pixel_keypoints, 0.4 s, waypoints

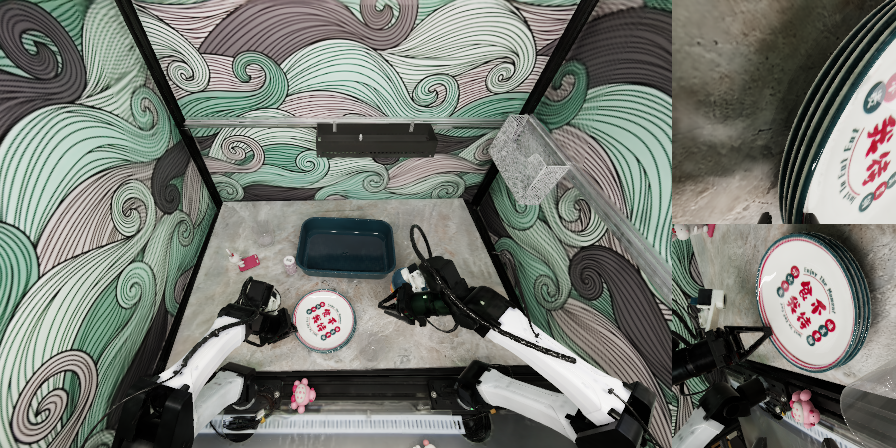R 129 216 703, -72 28 64, 64 63 44, 27. L -134 323 825, 50 44 75, 81 -55 -21, 18. Camera 884, 0 -65 -76

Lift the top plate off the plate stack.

R593618500545619503553630498 L429649500462652499450663503
